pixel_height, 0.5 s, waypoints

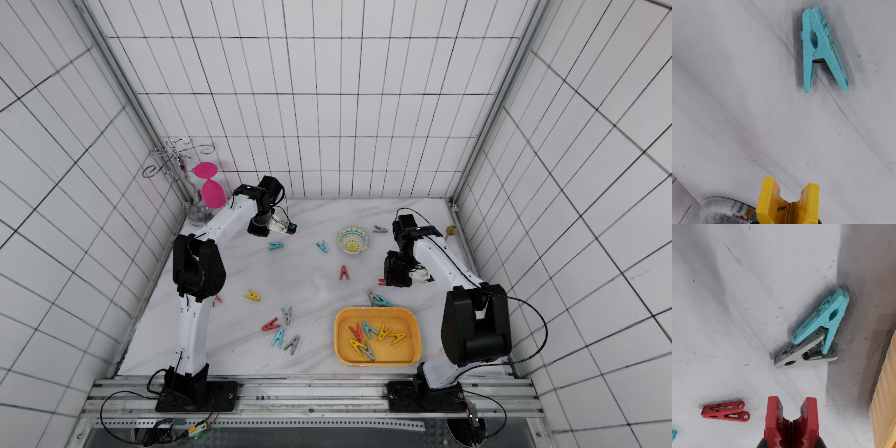R 160 776 426, -23 97 7, -6 6 -100, 16. L -262 777 629, -23 92 31, -17 27 -95, 17. Camera 887, 0 77 64, 100 0 0

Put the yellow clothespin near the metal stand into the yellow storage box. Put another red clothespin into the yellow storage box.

R395320092501484487484 L281249124504453480483
